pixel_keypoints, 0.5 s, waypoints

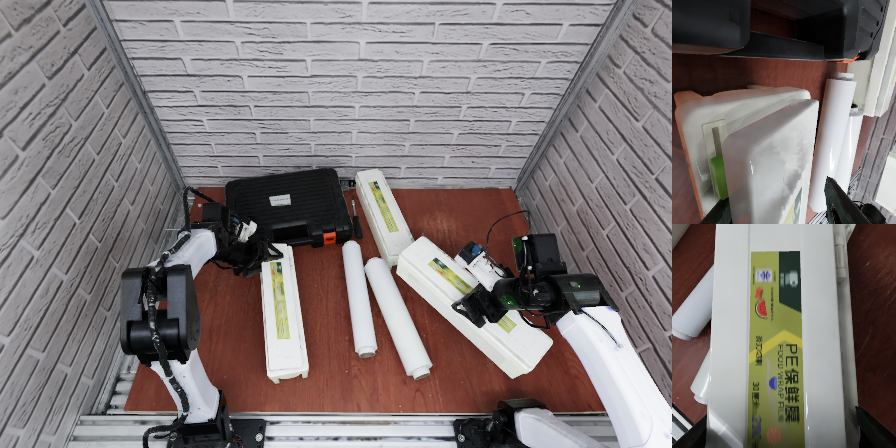R 288 153 756, -36 20 91, 76 -50 41, 87. L -167 96 920, 66 25 71, 69 -57 -44, 52. Camera 885, 1 -62 -78

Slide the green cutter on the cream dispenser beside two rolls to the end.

R679604500619626503646587497 L385534476433536484419554481
